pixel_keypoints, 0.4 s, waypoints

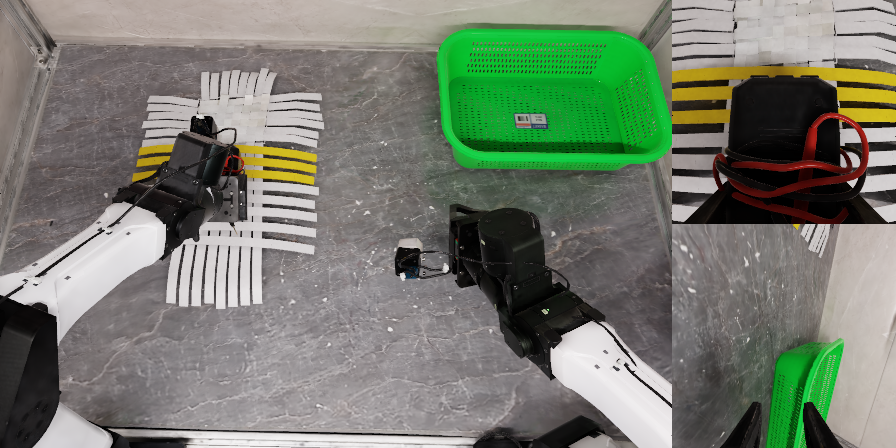R 176 -5 799, -20 -50 85, -10 -85 -52, 28. L -191 -52 872, 1 -19 98, 100 2 0, 66. Camera 859, 1 -40 -92

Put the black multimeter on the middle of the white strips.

R656564500620518501621472499 L368481541399465536371464535
